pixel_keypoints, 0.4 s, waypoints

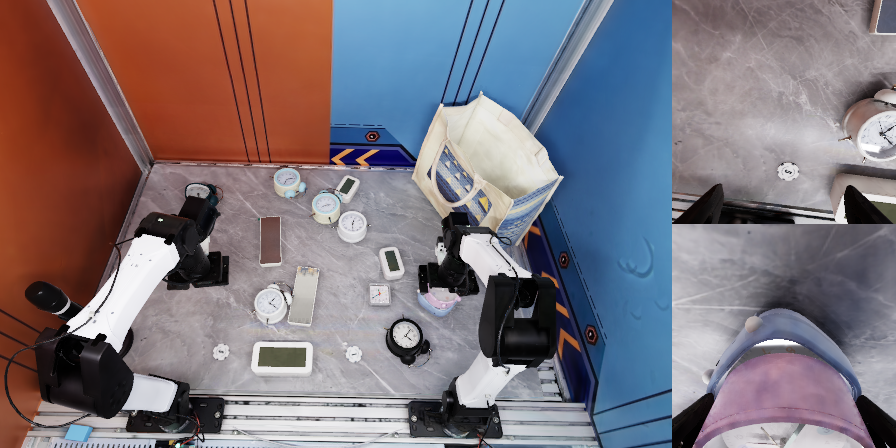R 270 172 998, -2 58 82, 100 4 0, 93. L -292 131 875, -5 49 87, 99 -8 10, 78. Camera 964, 3 -57 -82

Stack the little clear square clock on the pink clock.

R620547447583584452632586452 L356555500391584499350590500
